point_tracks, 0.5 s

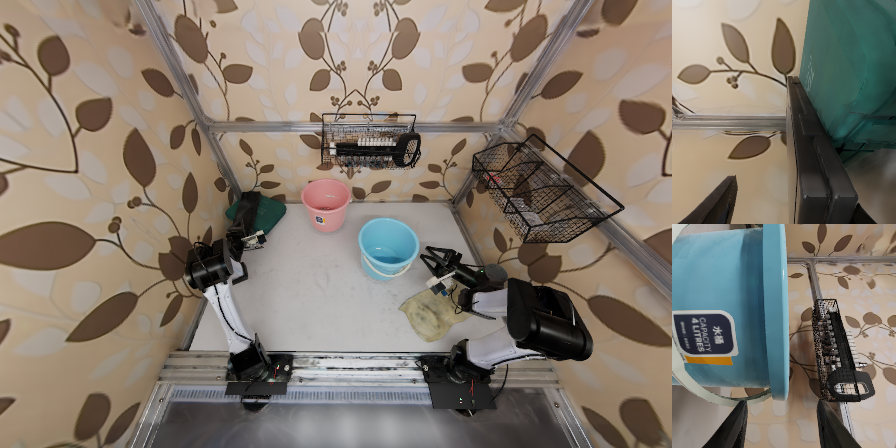R 316 103 712, -79 -50 35, 5 -62 -78, 47. L -414 8 912, -5 -79 62, 0 62 79, 63. Camera 798, 0 -63 -78
0: (462.0, 273.9, 0.670)
1: (423.5, 258.5, 0.738)
2: (431.2, 248.6, 0.686)
10: (236.0, 249.0, 0.838)
11: (246.1, 231.3, 0.945)
12: (239.4, 219.9, 0.880)

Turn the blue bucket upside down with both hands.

0: (461.9, 274.0, 0.671)
1: (423.7, 258.1, 0.739)
2: (431.4, 248.4, 0.687)
10: (238.6, 250.5, 0.848)
11: (249.3, 233.9, 0.958)
12: (242.7, 221.8, 0.892)
